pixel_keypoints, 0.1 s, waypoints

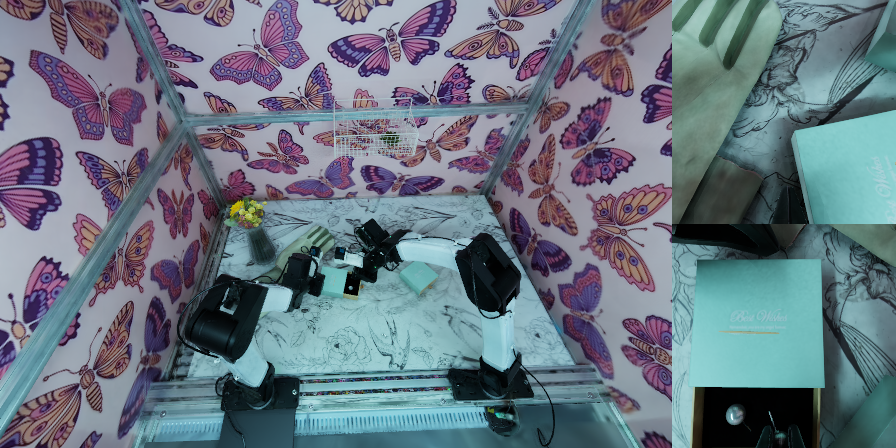R 64 171 925, -46 52 72, 19 -74 65, 12. L -68 181 954, 28 -3 96, 93 27 -26, 0. Camera 872, -2 -65 -76

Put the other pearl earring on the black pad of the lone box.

R536555511516582514518574506 L467590500483580500478577500
